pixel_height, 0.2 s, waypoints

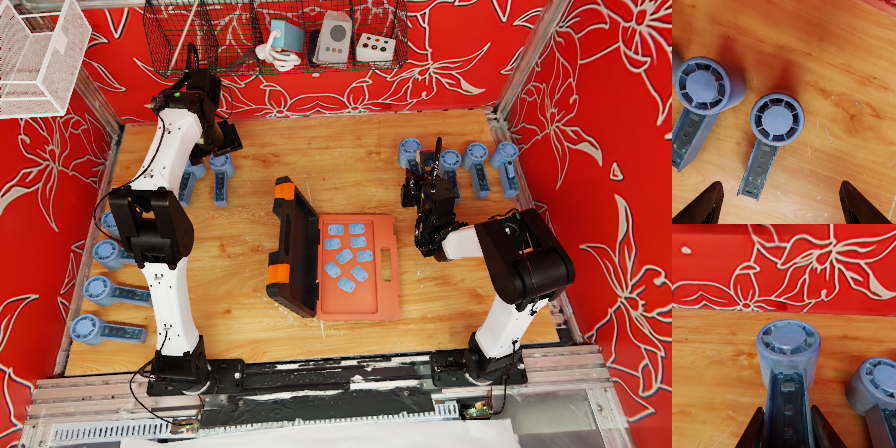R 195 787 562, -10 28 95, 99 -2 11, 30. L -294 755 597, -11 95 30, 91 -2 42, 80. Camera 888, 0 88 47, 100 0 0

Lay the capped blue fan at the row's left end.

R419173090502505502470 L216149120506504501501
